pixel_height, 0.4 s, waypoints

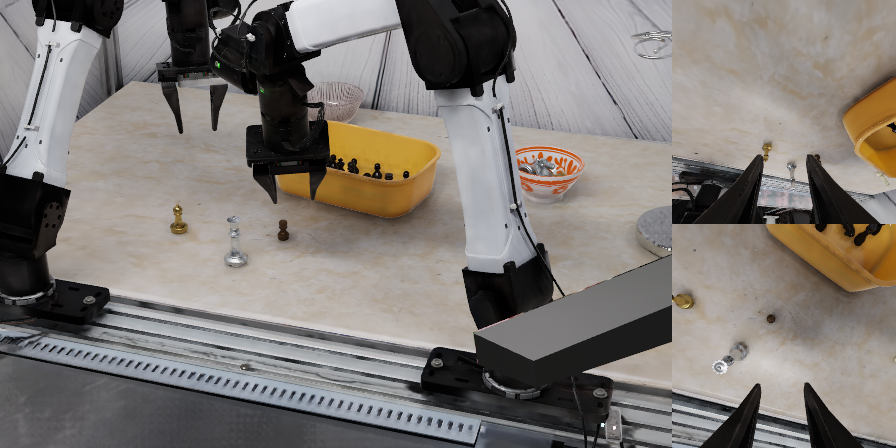R -55 619 1249, 5 96 29, 100 -7 4, 46. L -206 621 1480, 4 98 -18, 98 0 21, 43. Camera 731, 0 47 88, 100 0 0

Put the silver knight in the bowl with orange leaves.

R232202092474481504499 L197123111500500500501
